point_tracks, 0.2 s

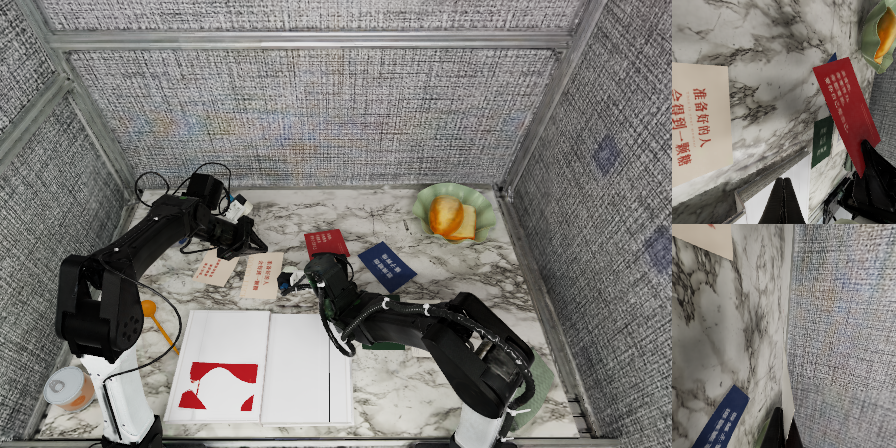R -19 77 904, -14 -44 89, -5 -89 -45, 1. L -174 57 924, 68 34 65, 73 -44 -53, 0. Camera 888, 0 -64 -77
0: (334.8, 288.2, 0.798)
1: (328.2, 261.4, 0.909)
2: (327.7, 253.7, 0.899)
10: (217.8, 231.6, 0.846)
11: (265.0, 246.6, 0.918)
12: (259.7, 250.0, 0.929)

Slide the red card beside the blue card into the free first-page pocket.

0: (347.3, 291.6, 0.771)
1: (322.4, 266.4, 0.872)
2: (320.8, 259.1, 0.862)
10: (186.7, 256.3, 0.804)
11: (229.0, 279.9, 0.886)
12: (222.1, 282.3, 0.893)
